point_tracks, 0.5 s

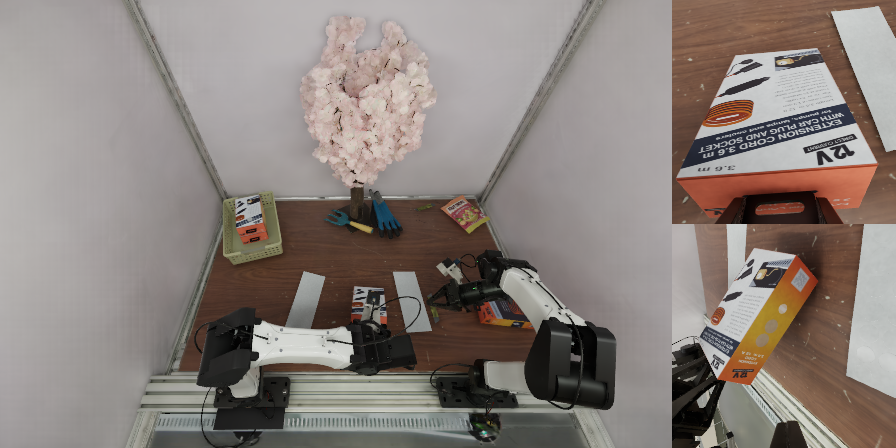R 274 224 776, -79 35 50, 61 48 63, 2. L 90 280 748, 13 -3 99, 98 14 -12, 39. Camera 887, -2 -64 -77
0: (475.3, 292.7, 0.716)
1: (430.0, 301.0, 0.770)
2: (432.9, 303.2, 0.783)
10: (368.1, 345.9, 0.629)
11: (379.3, 327.4, 0.745)
12: (357.9, 323.5, 0.752)

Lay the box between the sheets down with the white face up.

0: (475.3, 292.7, 0.716)
1: (429.9, 300.9, 0.769)
2: (433.0, 303.3, 0.783)
10: (364.4, 367.3, 0.652)
11: (373.8, 345.5, 0.769)
12: (353.9, 342.6, 0.774)
